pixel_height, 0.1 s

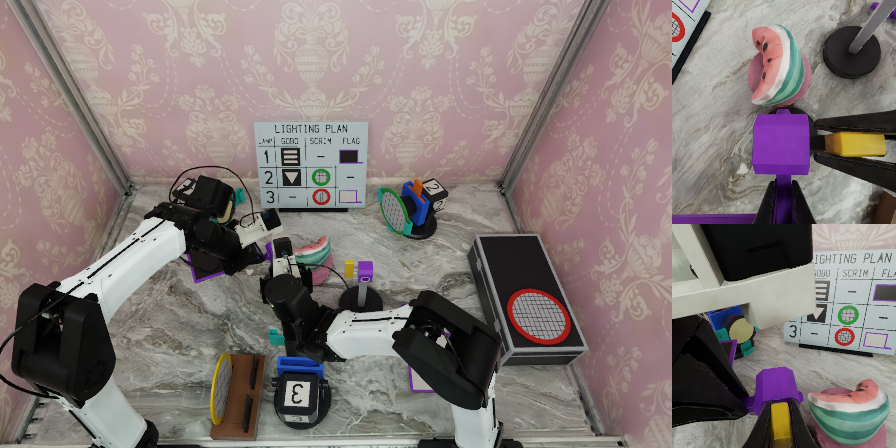R -114 704 483, -29 19 94, 96 6 28, 12. L -160 720 494, 49 83 27, 42 5 -91, 10. Camera 879, 1 77 63, 100 -1 0

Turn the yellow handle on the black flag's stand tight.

R280260167492504521498 L259257158500500500490
